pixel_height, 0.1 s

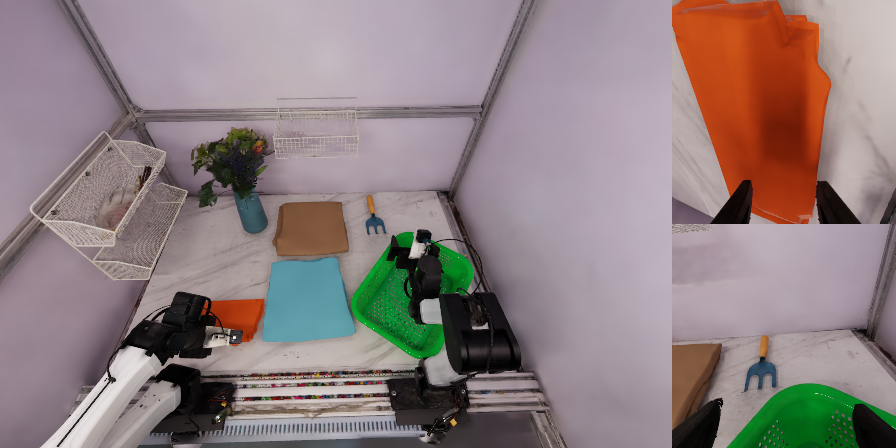R 225 704 530, 0 9 100, 100 9 0, 92. L -355 800 274, 0 93 36, -2 36 -93, 45. Camera 864, 0 76 65, 100 0 0

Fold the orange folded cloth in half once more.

R409240160 L203321129485501499501
